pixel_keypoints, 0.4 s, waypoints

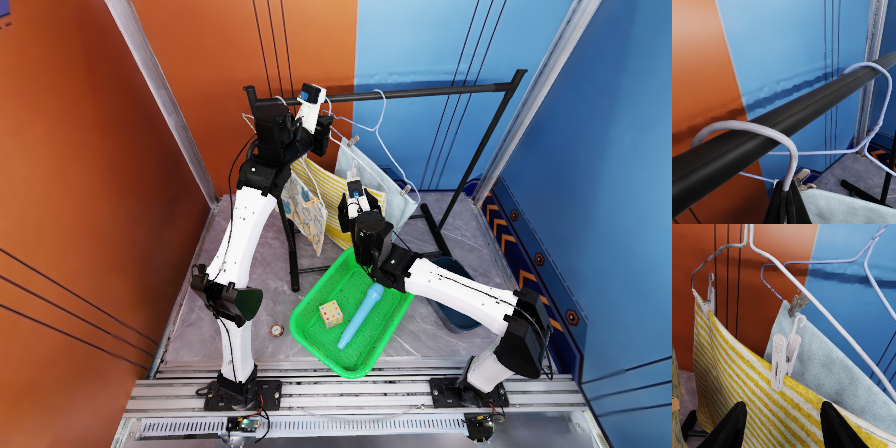R 50 -73 714, -11 -77 63, 98 -20 -8, 51. L -18 -251 673, 58 -62 52, 81 52 -28, 3. Camera 877, 0 -64 -77

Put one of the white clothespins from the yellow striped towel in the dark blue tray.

R525482550507438548529429545 L460381501495350507490346504
